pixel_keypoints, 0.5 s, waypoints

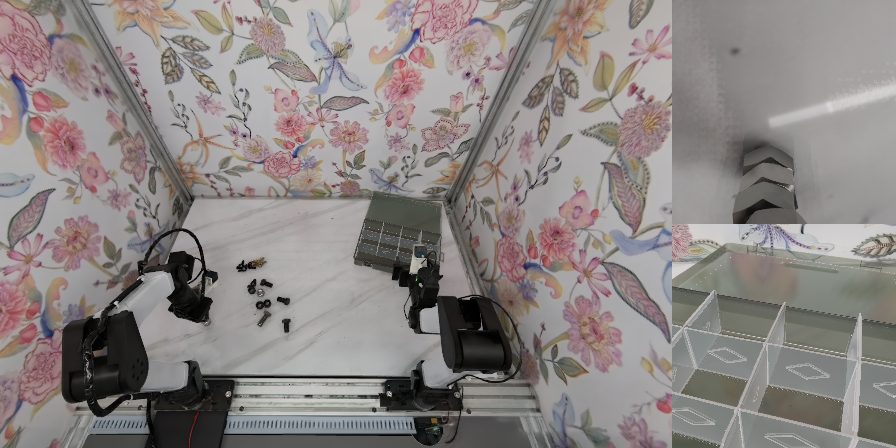R 251 122 933, 7 -54 84, 100 2 -7, 95. L -409 282 861, 1 65 76, 96 20 -18, 26. Camera 899, 0 -64 -77

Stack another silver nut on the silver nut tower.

R582594500 L349612500371640501361636499
